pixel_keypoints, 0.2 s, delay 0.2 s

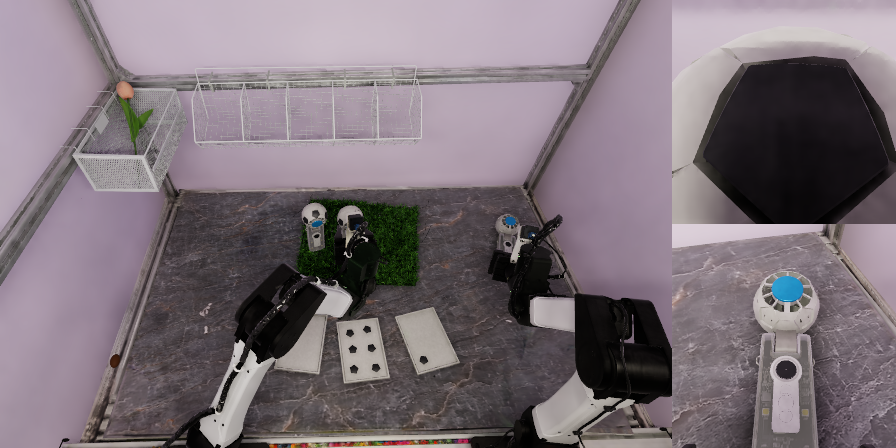R 450 82 968, 26 -37 89, 96 19 -20, 73. L 35 13 991, -15 -69 70, 99 -12 10, 51. Camera 878, -1 -64 -77

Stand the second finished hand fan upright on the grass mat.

R683581516656538514696552513 L521561507518507503507509507
